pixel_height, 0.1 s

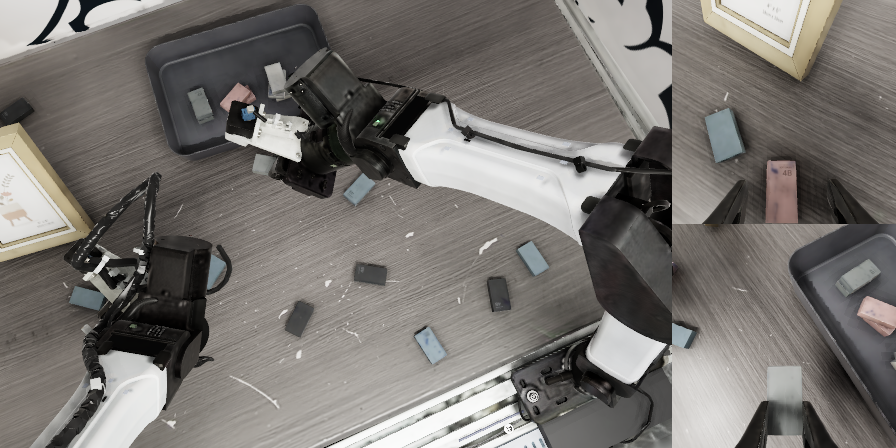R -75 675 247, -61 79 9, 18 3 98, 21. L -272 725 96, -56 73 39, 59 2 81, 55. Camera 760, 0 97 24, 100 0 0

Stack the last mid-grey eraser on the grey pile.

R253137092505527506490 L139288016498500495501
